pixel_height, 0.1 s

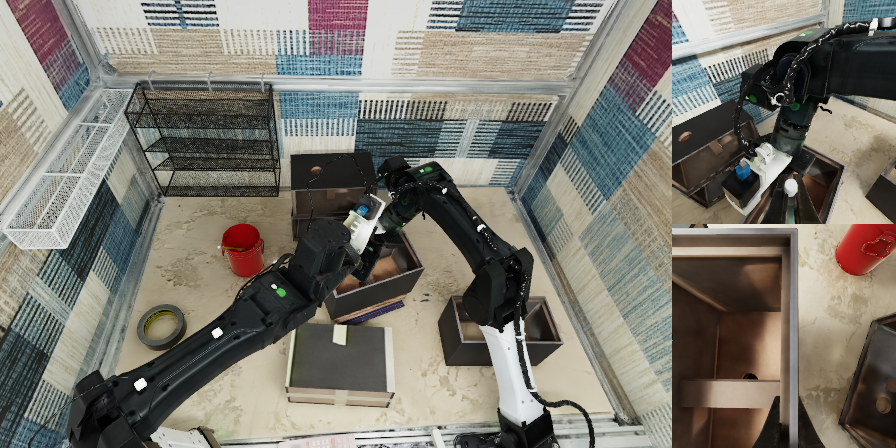R 84 723 532, -56 82 -12, -37 -11 92, 9. L 81 547 440, 55 26 79, 80 10 -59, 4. Camera 888, 2 77 64, 100 -3 0

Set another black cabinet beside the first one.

R362249164499500500491 L370240296498498501496
